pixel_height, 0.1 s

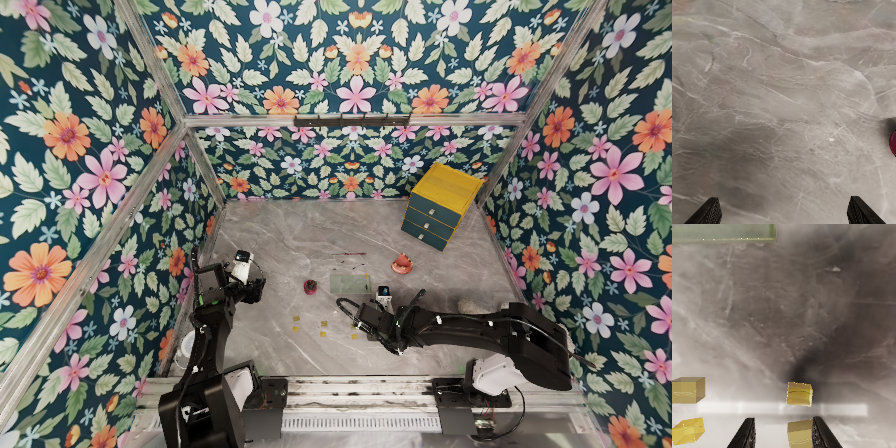R 126 853 285, -5 91 41, 100 5 0, 31. L -270 782 406, 19 66 73, 97 -1 -25, 69. Camera 906, -1 78 63, 100 1 0

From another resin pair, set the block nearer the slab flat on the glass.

R382325049502503497501 L253279125500500500501
